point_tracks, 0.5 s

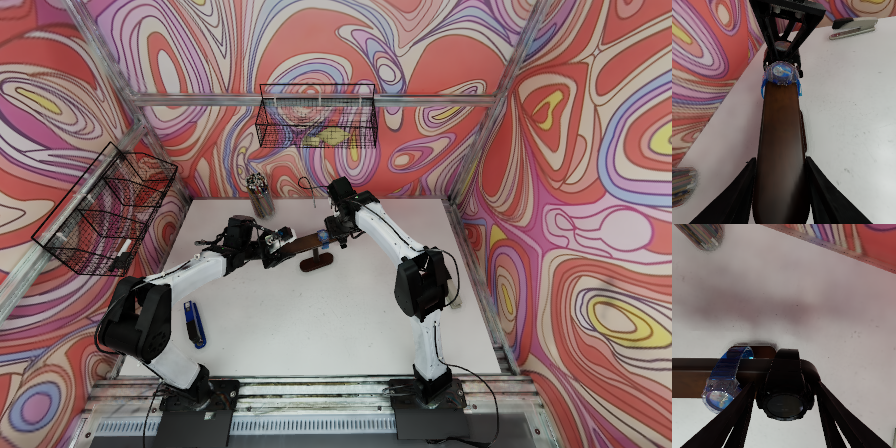R 13 20 928, -17 27 95, 93 -26 24, 62. L -150 78 907, 71 1 70, 35 86 -37, 48. Camera 899, 0 -63 -78
0: (347.5, 219.6, 0.815)
1: (328.2, 233.5, 0.919)
2: (351.3, 226.9, 0.938)
10: (255.2, 250.3, 0.822)
11: (292.4, 257.8, 0.894)
12: (286.2, 238.9, 0.919)

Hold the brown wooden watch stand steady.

0: (350.6, 214.8, 0.794)
1: (330.8, 229.8, 0.898)
2: (354.1, 223.2, 0.917)
10: (254.9, 250.1, 0.820)
11: (293.4, 261.7, 0.887)
12: (284.8, 235.2, 0.923)
